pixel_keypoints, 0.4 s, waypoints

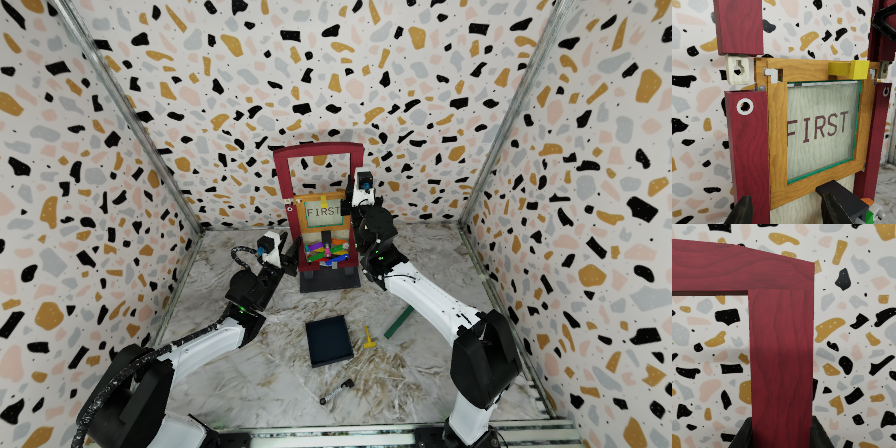R 53 -117 683, -11 -89 44, 99 -10 6, 30. L -121 40 724, 39 -80 45, 91 27 -31, 40. Camera 865, -2 -68 -73

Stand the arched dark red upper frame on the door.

R527495503513435503528432502 L434580500466527499446516502
